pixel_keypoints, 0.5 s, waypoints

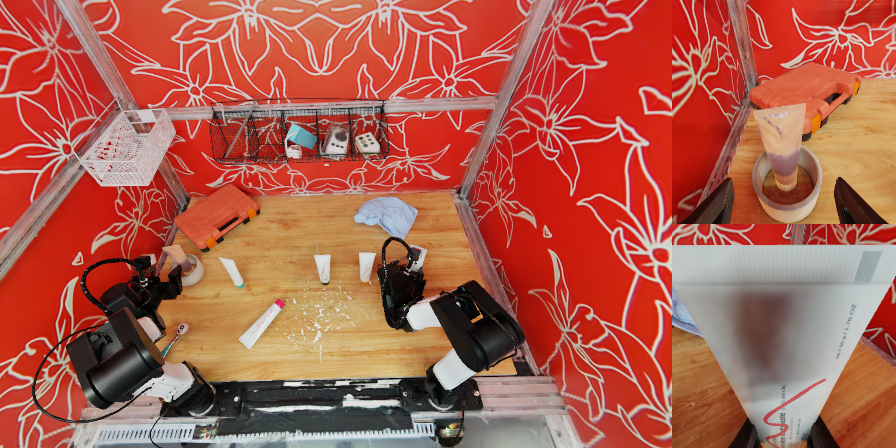R 243 135 917, 50 -42 76, 86 29 -41, 32. L -503 136 883, -7 -58 81, 100 -4 6, 70. Camera 888, -3 -64 -77

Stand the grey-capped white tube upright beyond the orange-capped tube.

R564601517572562504579566521 L314616500349567500314569500
